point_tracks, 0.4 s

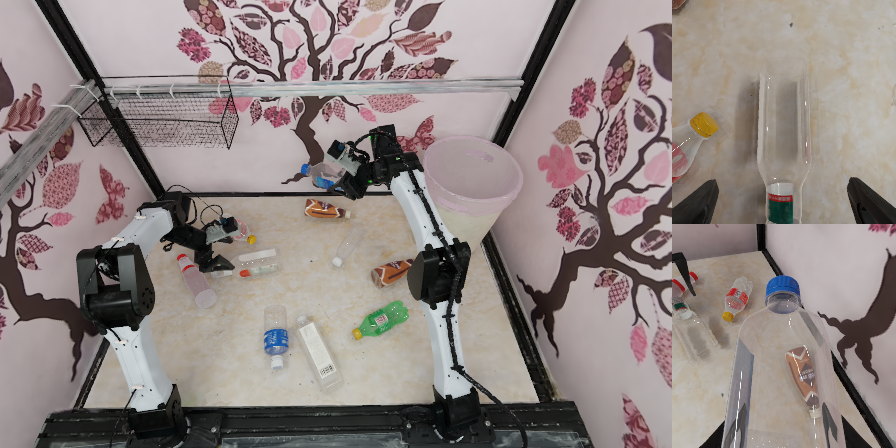R 6 -116 904, -71 8 70, 39 -78 48, 52. L -309 84 945, 59 40 70, 24 74 -62, 89. Camera 887, -1 -63 -77
0: (372.6, 173.7, 0.820)
1: (333.1, 191.4, 0.887)
2: (343.2, 172.7, 0.921)
10: (191.2, 237.9, 0.861)
11: (229.4, 269.0, 0.911)
12: (228.1, 238.6, 0.979)

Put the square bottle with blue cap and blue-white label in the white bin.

0: (409.3, 155.9, 0.731)
1: (371.3, 167.3, 0.830)
2: (385.3, 151.9, 0.844)
10: (191.1, 237.9, 0.861)
11: (229.4, 269.0, 0.911)
12: (228.1, 238.6, 0.979)
